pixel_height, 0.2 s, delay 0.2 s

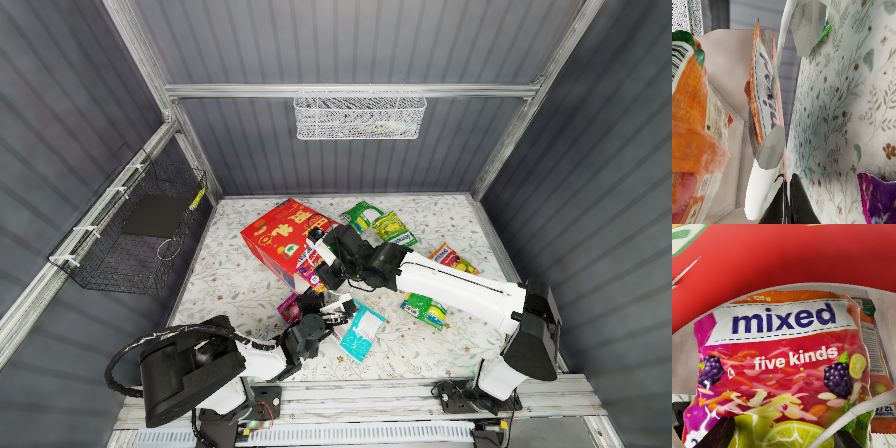R -36 603 336, -53 75 40, 65 5 76, 51. L -60 673 320, 7 14 99, 13 98 -15, 2. Camera 797, 0 78 63, 100 0 0

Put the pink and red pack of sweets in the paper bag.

R315265184499499499496 L316284123500500500498
